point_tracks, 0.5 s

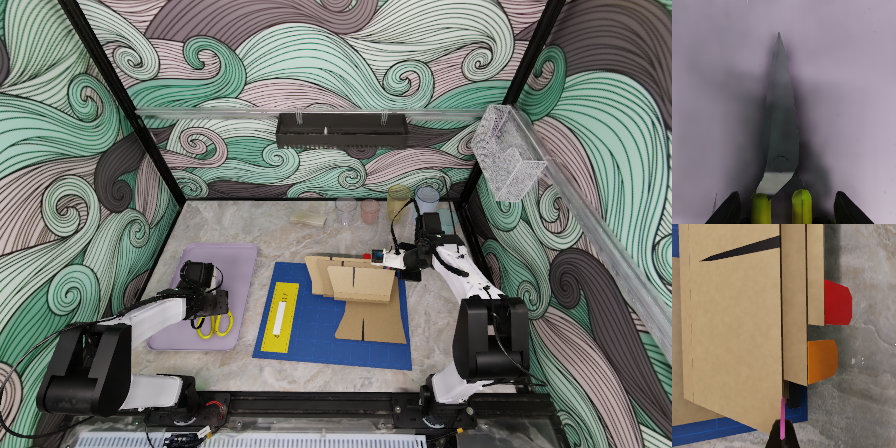R 168 128 885, -39 31 87, 7 -93 37, 1. L -367 248 921, -7 28 96, 99 -12 11, 52. Camera 887, 0 -65 -76
0: (418.7, 259.0, 0.781)
1: (392.9, 271.1, 0.881)
2: (392.9, 264.0, 0.889)
10: (202.6, 303.6, 0.806)
11: (228.5, 302.9, 0.925)
12: (204.3, 306.4, 0.917)

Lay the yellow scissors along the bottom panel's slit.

0: (418.7, 259.0, 0.781)
1: (392.9, 270.9, 0.881)
2: (392.9, 264.2, 0.888)
10: (202.4, 303.7, 0.812)
11: (228.3, 302.9, 0.931)
12: (203.9, 306.7, 0.922)
